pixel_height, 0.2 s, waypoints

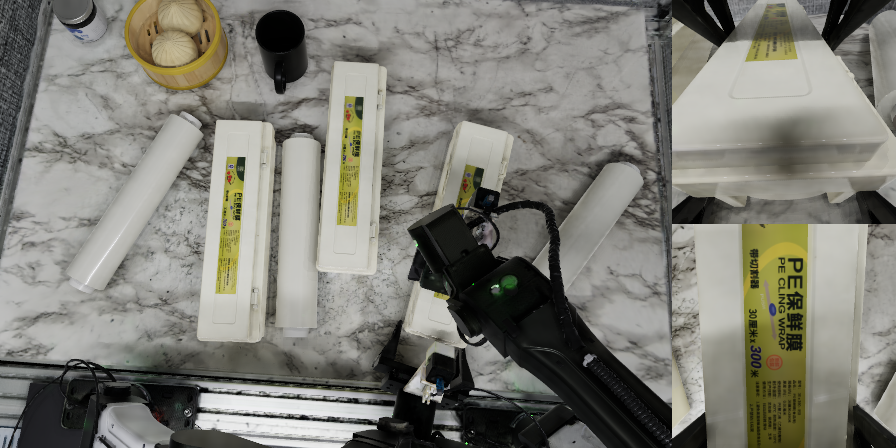R 176 702 92, 11 94 31, 96 -2 -29, 83. L 142 752 -22, 28 35 89, 95 2 -31, 93. Camera 780, 0 98 21, 100 0 0

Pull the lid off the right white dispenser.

R454262078500500500487 L431333028499497498500
